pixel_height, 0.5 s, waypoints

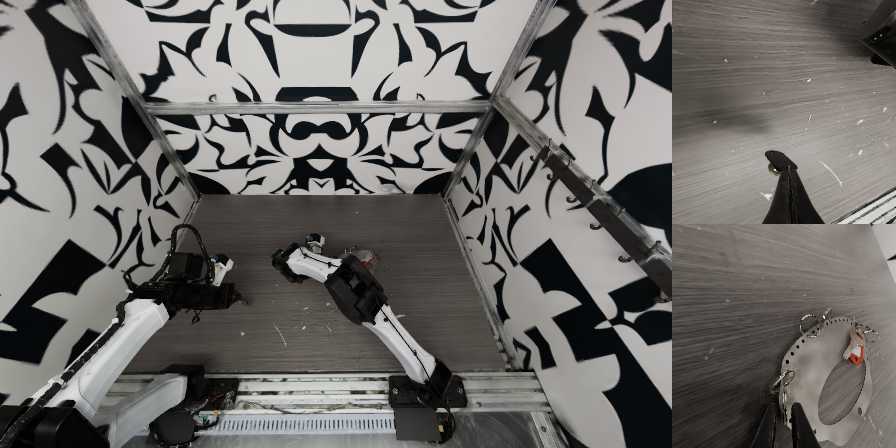R -10 783 440, 61 60 52, 78 -55 -28, 13. L -289 700 280, 39 86 33, 92 -38 -10, 2. Camera 802, 1 78 63, 100 -1 0

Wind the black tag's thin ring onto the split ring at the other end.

R331264020501500500487 L237297101500500500498
